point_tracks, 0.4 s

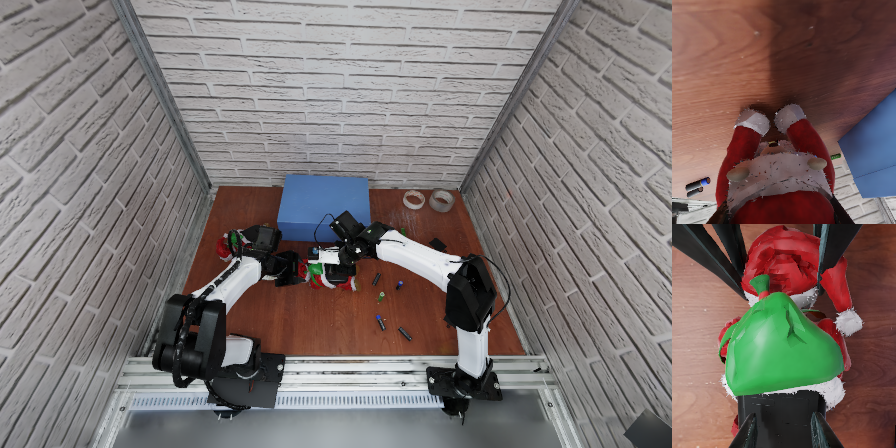R -12 139 860, -47 46 75, -4 -86 51, 34. L -111 157 877, 52 29 80, -7 -92 38, 48. Camera 886, 4 -61 -79
0: (351.5, 253.4, 0.770)
1: (332.4, 276.0, 0.846)
2: (331.9, 259.9, 0.874)
10: (275.8, 266.7, 0.780)
11: (301.5, 262.3, 0.889)
12: (302.0, 283.1, 0.864)

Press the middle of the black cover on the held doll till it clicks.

0: (350.4, 257.8, 0.799)
1: (333.3, 277.6, 0.881)
2: (333.1, 266.0, 0.902)
10: (275.7, 266.7, 0.780)
11: (301.5, 263.9, 0.888)
12: (302.0, 281.4, 0.866)
